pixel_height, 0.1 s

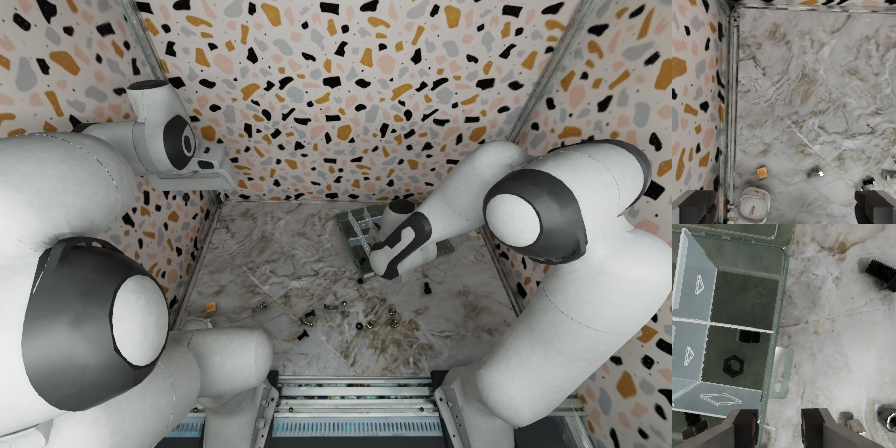R 180 805 501, 0 100 -1, 47 -1 -88, 24. L -338 511 521, 0 100 -1, 100 0 3, 78. Camera 894, 1 76 65, 100 -1 0

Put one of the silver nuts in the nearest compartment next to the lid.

R387286092502470500501 L203197382500500500500
